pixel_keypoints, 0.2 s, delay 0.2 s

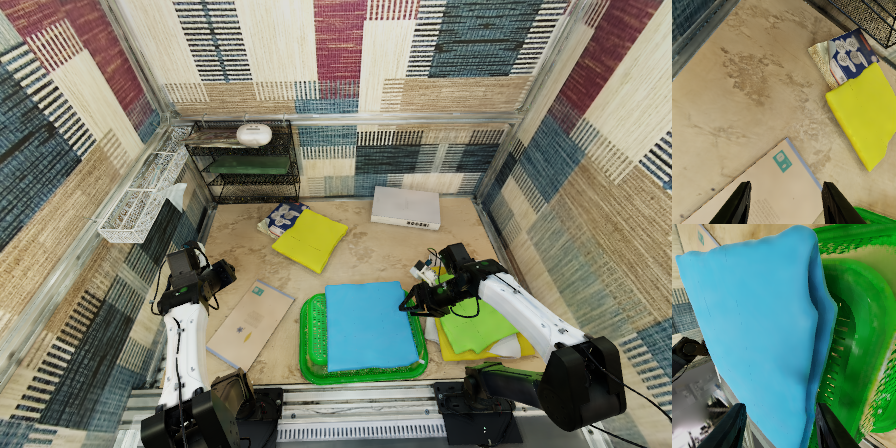R 200 233 773, -70 50 51, 71 41 57, 50. L -319 138 801, -1 -8 100, 85 -53 -3, 50. Camera 890, -1 -63 -77

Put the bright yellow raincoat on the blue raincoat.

R619598467573624486593633480 L374585513406564511380574512
